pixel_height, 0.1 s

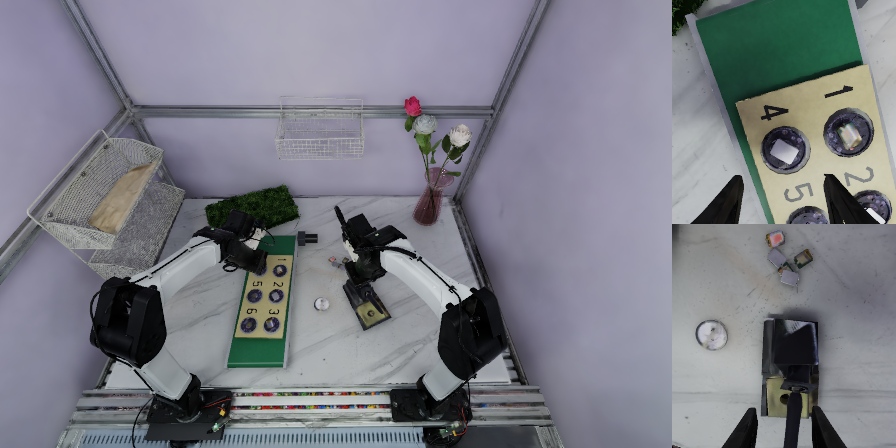R 74 755 424, -9 97 21, 90 -1 43, 38. L -248 790 493, 10 94 34, 95 0 -30, 57. Camera 897, 0 77 63, 100 0 0

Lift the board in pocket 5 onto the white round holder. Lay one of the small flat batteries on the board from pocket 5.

R352265136506487504496 L253265124503503499501
